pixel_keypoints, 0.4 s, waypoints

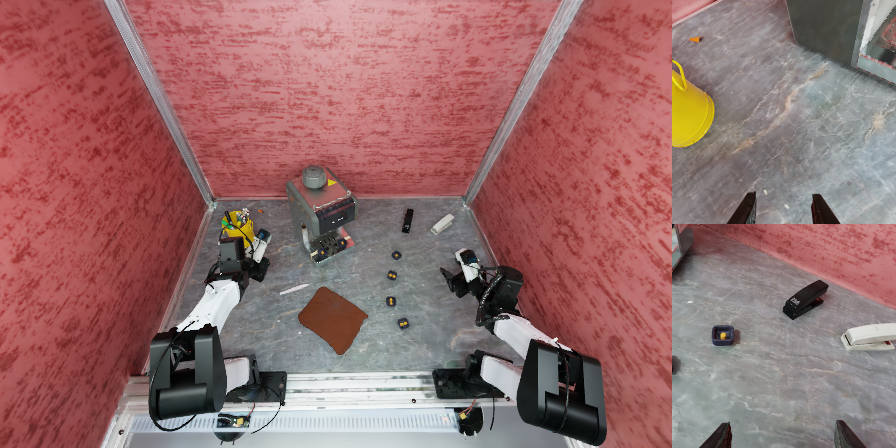R 366 136 863, -35 -43 83, 86 -49 11, 50. L -242 113 879, 12 -12 99, 90 43 -5, 28. Camera 870, 1 -64 -77

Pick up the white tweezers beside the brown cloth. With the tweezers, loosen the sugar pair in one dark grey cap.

R637607486595619458598591483 L427568500443593476436576497
